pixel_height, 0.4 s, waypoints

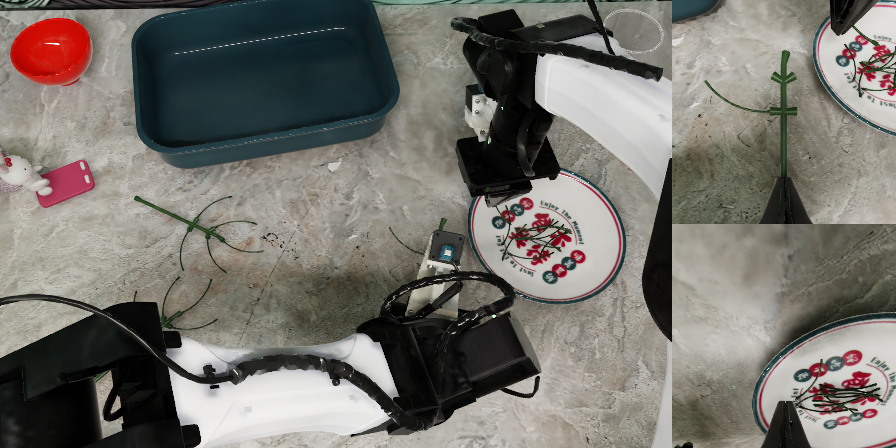R 185 656 368, 1 100 -4, 99 0 17, 2. L 97 667 234, 15 70 70, 97 1 -23, 4. Camera 716, -1 89 45, 100 1 0

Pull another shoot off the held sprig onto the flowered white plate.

R519202038503496501498 L427304049500500500496
